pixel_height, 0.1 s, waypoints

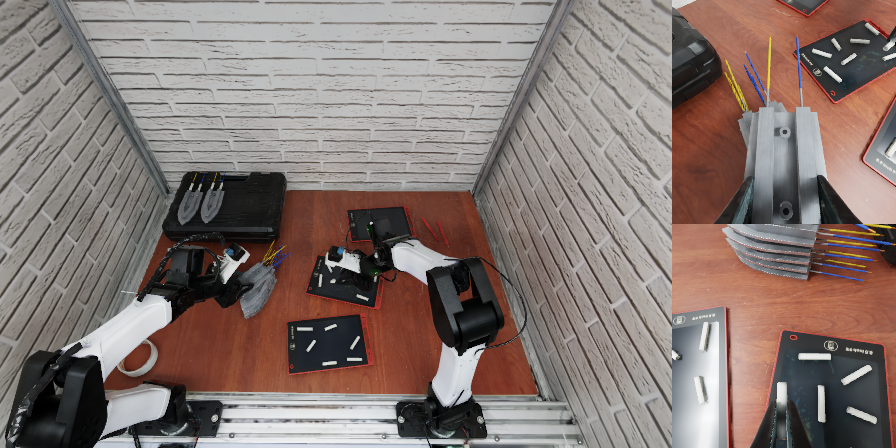R 18 821 462, -72 69 2, 6 3 100, 5. L -239 788 439, 53 67 52, 72 -3 -69, 42. Camera 910, 1 78 63, 100 -1 0

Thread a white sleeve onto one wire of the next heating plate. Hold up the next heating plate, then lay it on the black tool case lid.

R337278128503497501495 L245281145506526495458
